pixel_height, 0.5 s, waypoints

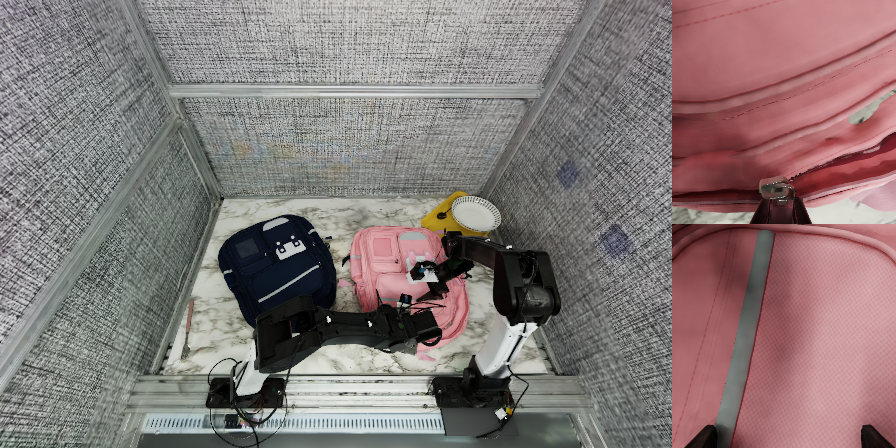R 263 842 421, -64 76 -10, -22 -6 97, 76. L 188 840 260, 27 93 25, 93 -17 -33, 11. Camera 886, 0 77 64, 100 0 0

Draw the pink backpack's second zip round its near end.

R418291033497500490500 L401339046499501500517
